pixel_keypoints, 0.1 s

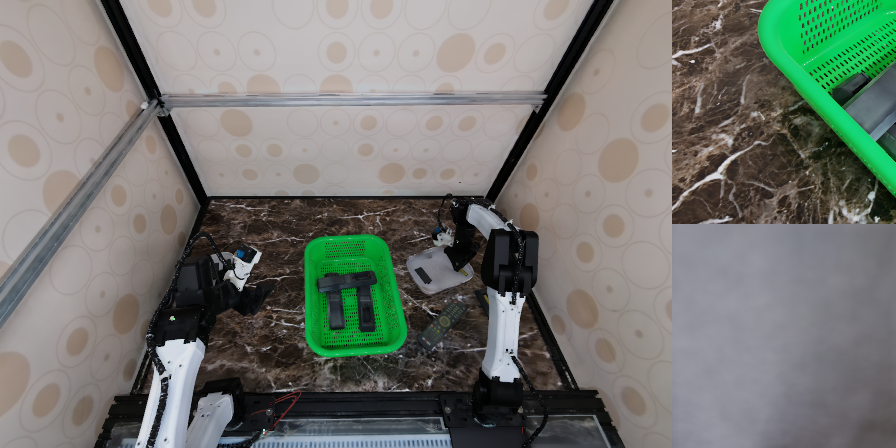R 412 141 1018, 12 77 62, 82 -43 38, 22. L -190 139 743, 44 -15 88, 83 43 -35, 72. Camera 881, 1 -65 -76

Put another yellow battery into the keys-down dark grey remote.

R627523500620565504624560496 L385611500438600498408570501
